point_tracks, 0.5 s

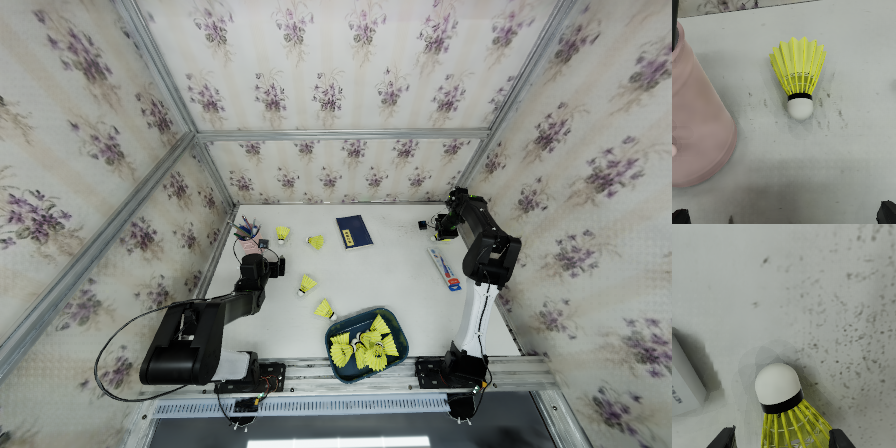R 453 44 929, -1 47 88, 4 -88 47, 43. L -260 130 823, -4 -37 93, 99 7 7, 89. Camera 791, 1 -65 -76
0: (452.1, 220.8, 0.824)
1: (440.1, 240.5, 0.915)
2: (437.4, 227.6, 0.944)
10: (260.4, 275.6, 0.711)
11: (283.5, 258.0, 0.827)
12: (255.0, 256.4, 0.819)

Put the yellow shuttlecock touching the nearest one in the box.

0: (448.9, 224.5, 0.846)
1: (437.9, 243.4, 0.937)
2: (435.4, 230.7, 0.967)
